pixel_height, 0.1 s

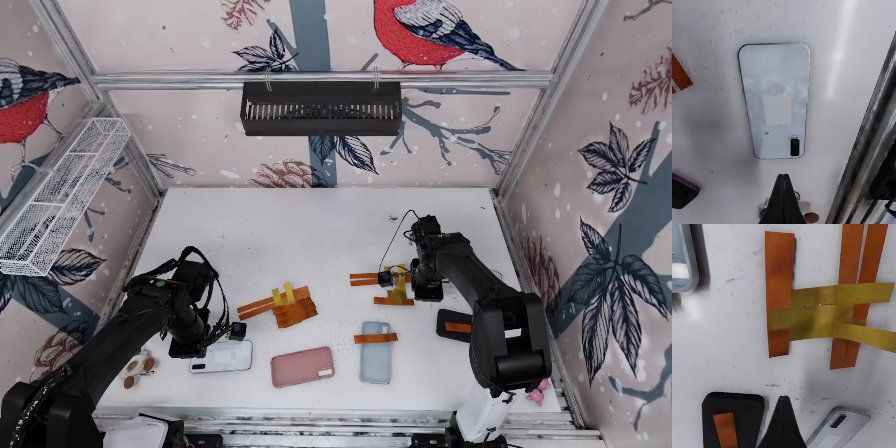R 204 843 447, -1 99 13, 4 -13 99, 0. L -315 820 299, 0 100 -2, 4 -2 -100, 0. Camera 912, -1 78 62, 100 1 0

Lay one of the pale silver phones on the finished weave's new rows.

L203347087502499500540
